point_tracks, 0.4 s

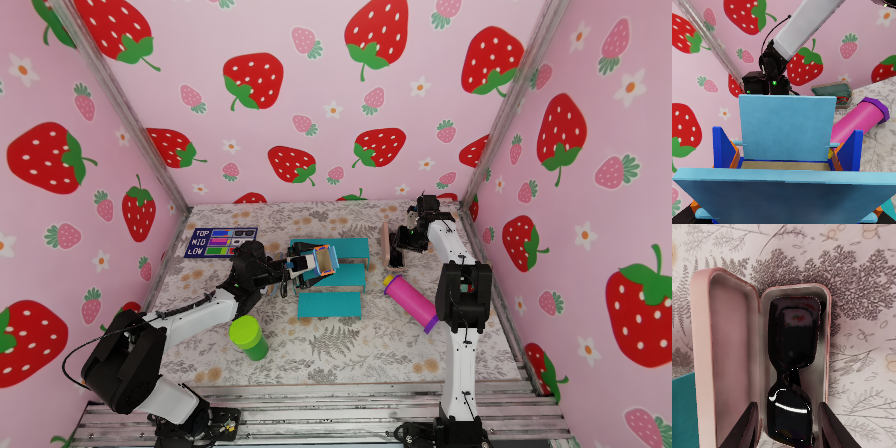R 225 72 1025, -28 31 91, 95 23 21, 44. L -31 96 768, 95 -19 23, 23 96 -17, 72. Camera 900, -2 -65 -76
0: (419.3, 235.1, 0.916)
1: (392.5, 242.6, 1.018)
2: (409.0, 246.6, 1.032)
10: (277.9, 271.3, 0.740)
11: (328.0, 278.3, 0.761)
12: (320.1, 243.8, 0.776)

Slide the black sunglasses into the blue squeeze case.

0: (415.1, 236.7, 0.931)
1: (390.2, 243.5, 1.036)
2: (406.9, 247.7, 1.047)
10: (277.9, 271.3, 0.740)
11: (326.2, 270.7, 0.764)
12: (321.8, 251.2, 0.773)
